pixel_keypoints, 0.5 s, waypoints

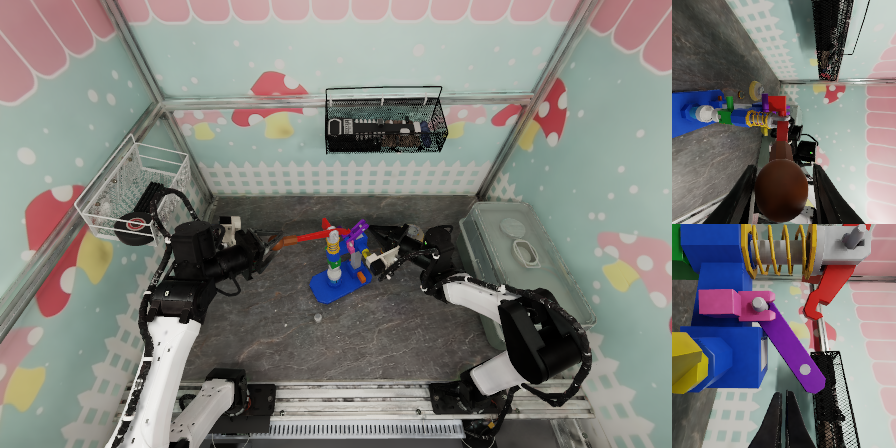R 105 15 811, -81 -45 38, -3 -62 -78, 2. L -137 43 662, 69 -31 65, 30 -70 -65, 42. Camera 883, 0 -63 -78

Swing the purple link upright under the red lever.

R571534482532509484532499475 L392558502443516506439539499
